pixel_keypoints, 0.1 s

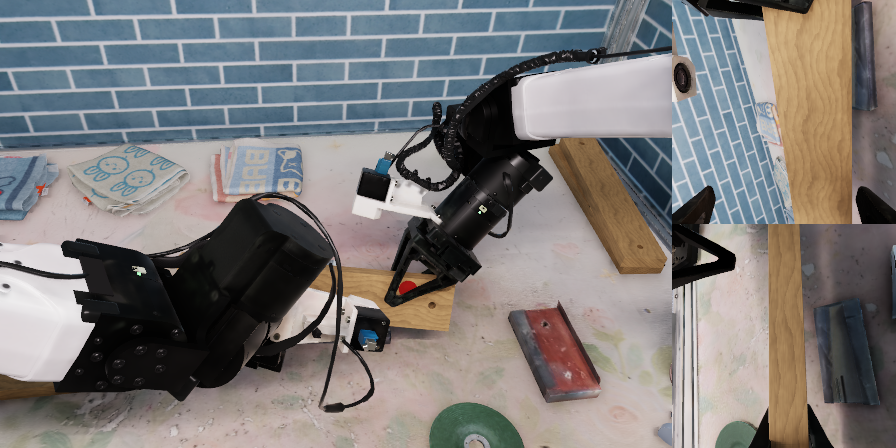R 65 73 618, -65 73 22, 3 -27 96, 18. L -56 54 562, 17 -15 98, -22 96 18, 93. Camera 561, 3 -75 -66

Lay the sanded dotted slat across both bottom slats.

R637460486553579487551570461 L411617505441645505463480500
